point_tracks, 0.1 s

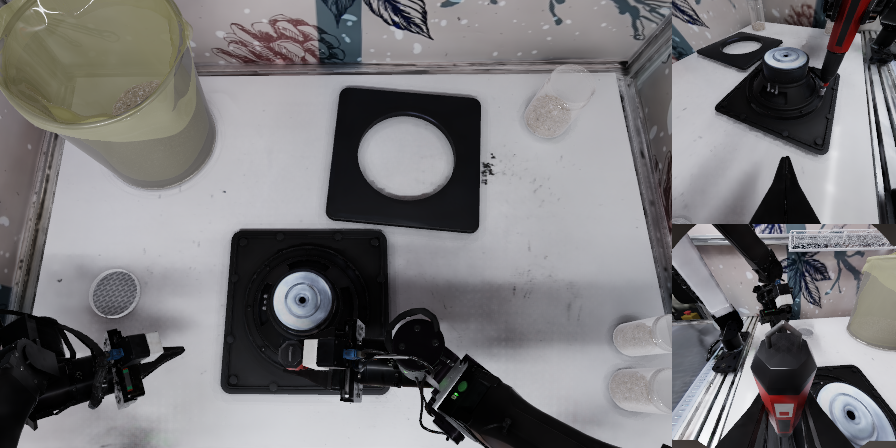R -55 180 653, -98 2 22, 6 -94 34, 32. L -241 192 730, 81 -14 57, 37 88 -31, 0. Camera 848, -1 -31 -95
0: (384.2, 362.3, 0.627)
1: (293.2, 378.4, 0.645)
2: (296.7, 338.4, 0.662)
10: (87.0, 378.3, 0.661)
11: (176.9, 358.8, 0.727)
12: (173.3, 346.0, 0.733)

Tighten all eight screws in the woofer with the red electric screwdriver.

0: (383.3, 363.0, 0.630)
1: (294.1, 366.8, 0.654)
2: (295.4, 351.5, 0.661)
10: (87.1, 378.3, 0.661)
11: (177.0, 358.8, 0.727)
12: (173.4, 346.0, 0.733)
